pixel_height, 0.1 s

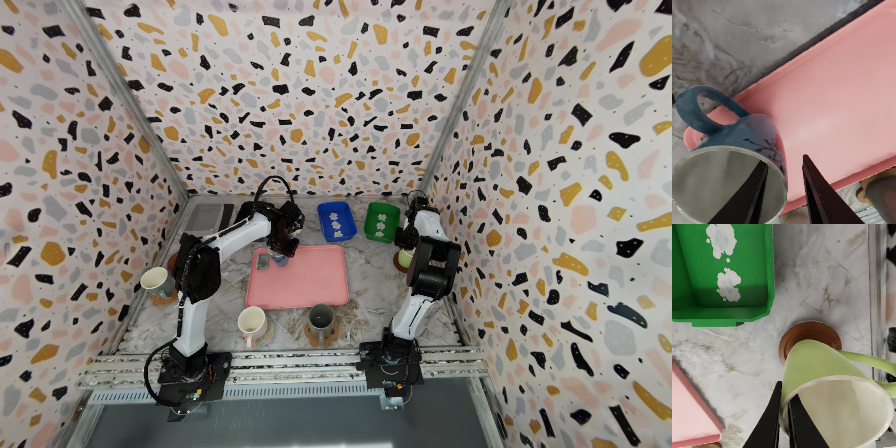R 308 794 558, -1 99 16, 97 5 -25, 7. L -140 798 519, 12 99 12, 90 -5 -43, 34. Camera 891, 4 76 64, 100 -5 0

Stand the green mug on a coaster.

R402248091501501501520 L288253093500500500466
